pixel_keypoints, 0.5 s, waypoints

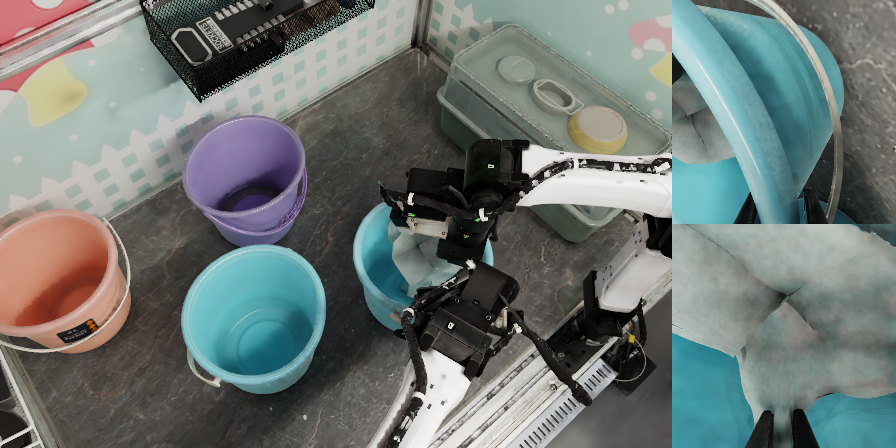R 199 45 908, 3 42 91, 34 -86 38, 9. L 144 135 845, -2 -4 100, 3 100 4, 17. Camera 962, 0 -52 -86

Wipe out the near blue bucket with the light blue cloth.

R624498511601553509602538507 L611659500594642500593621500
